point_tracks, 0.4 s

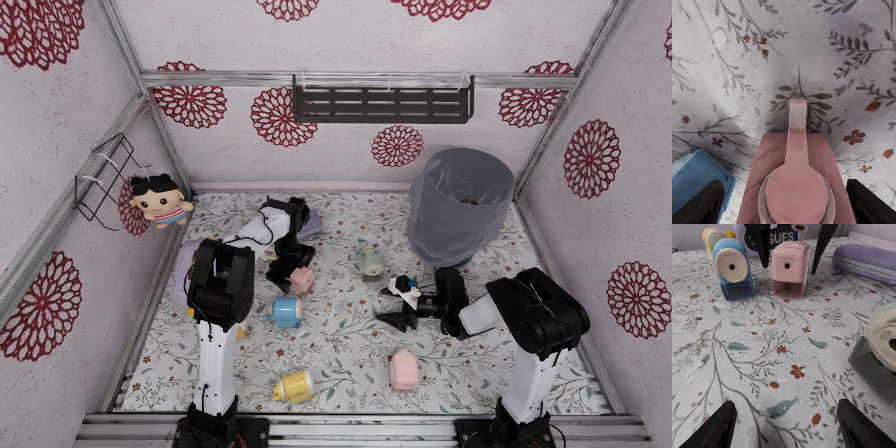R 127 212 920, -90 4 42, 26 -72 64, 74. L -114 147 959, 6 71 71, 51 -63 59, 85. Camera 879, 0 -65 -76
0: (430.1, 306.8, 0.869)
1: (380.7, 320.1, 0.890)
2: (386.9, 289.3, 0.950)
10: (288.0, 248.9, 0.875)
11: (305.5, 264.0, 0.990)
12: (283.5, 291.6, 0.928)

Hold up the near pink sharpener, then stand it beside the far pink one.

0: (430.1, 306.8, 0.869)
1: (380.6, 320.3, 0.890)
2: (386.9, 289.1, 0.950)
10: (288.9, 249.9, 0.876)
11: (306.7, 263.3, 0.994)
12: (285.2, 291.8, 0.934)
